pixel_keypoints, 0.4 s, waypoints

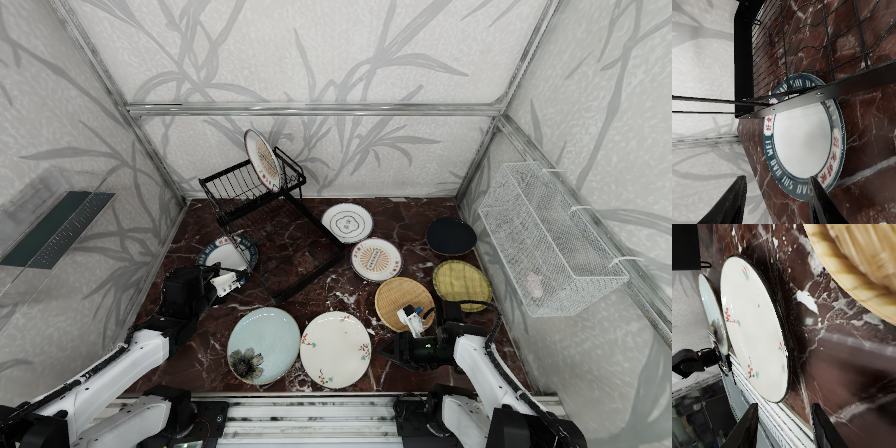R 129 334 687, -78 31 54, 61 58 54, 38. L -331 140 762, 0 -33 94, 31 90 32, 44. Camera 795, 0 -64 -77

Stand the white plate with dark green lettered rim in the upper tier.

R594688500545687503554696497 L355627522381610521377576525
